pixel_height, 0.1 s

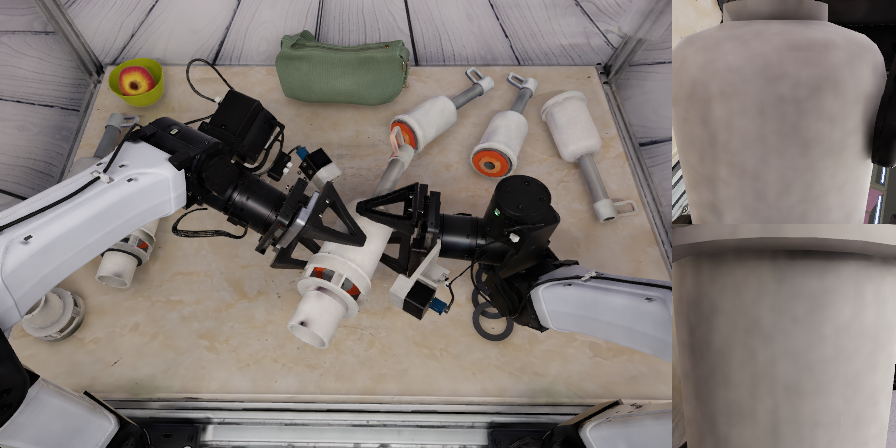R 35 506 262, -98 6 16, -3 -99 16, 71. L -4 486 220, 85 40 -35, 41 -91 -4, 85. Camera 695, -1 88 47, 100 1 0

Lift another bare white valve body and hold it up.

R367227189500500500483 L348251199501499500501
